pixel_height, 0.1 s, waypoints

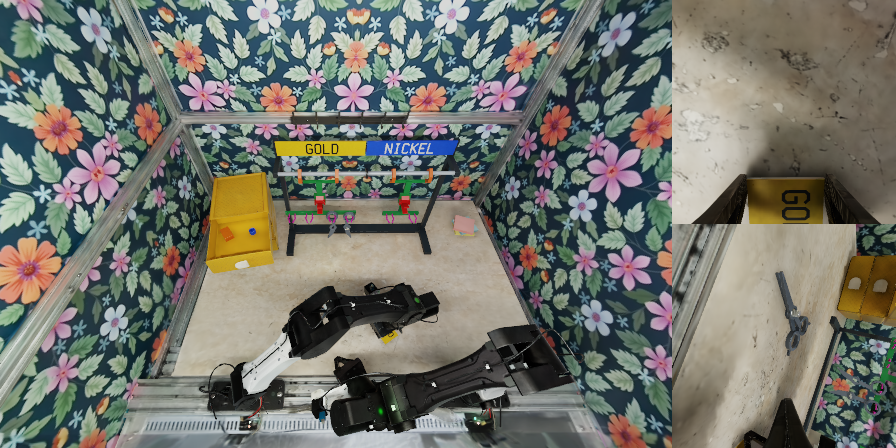R 11 783 178, -47 56 68, -33 -83 45, 0. L 144 868 311, -16 96 24, 86 2 52, 51. Camera 886, 0 77 63, 100 0 0

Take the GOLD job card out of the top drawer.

R339361102500500500500 L380322021500500499495
